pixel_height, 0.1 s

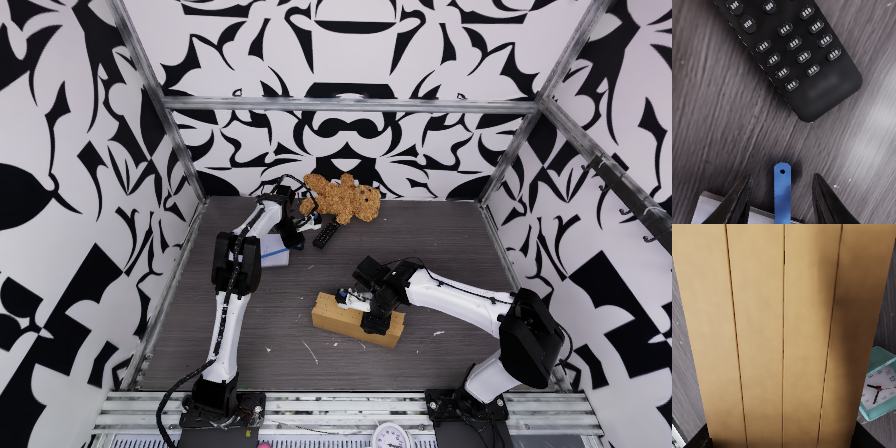R 117 801 325, -16 99 3, 26 1 96, 65. L -110 859 622, 28 95 11, 37 0 -93, 44. Camera 885, 2 77 64, 100 -3 0

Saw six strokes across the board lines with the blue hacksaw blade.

R369317094500502502486 L298242039496500501501
